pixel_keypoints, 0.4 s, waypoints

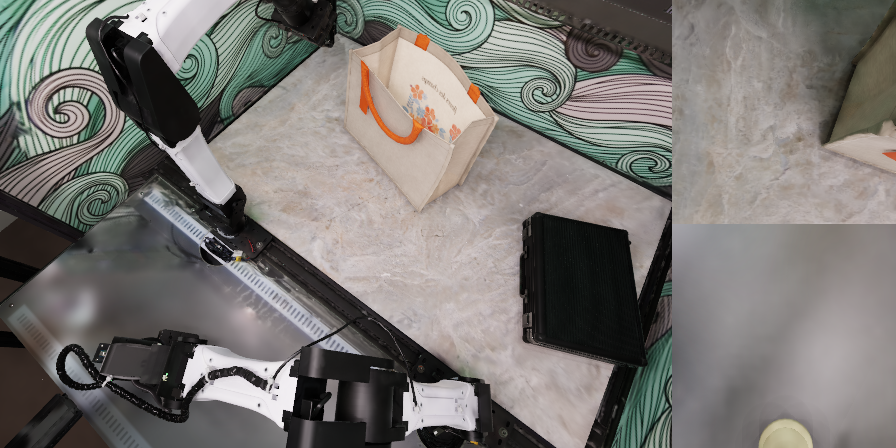R -338 268 621, -54 29 79, 12 -90 41, 55. L -39 -391 646, 30 -6 95, 83 51 -23, 64. Camera 712, 0 -41 -91

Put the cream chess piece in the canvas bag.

R342706518326733514340669517 L452156476498219477462195479
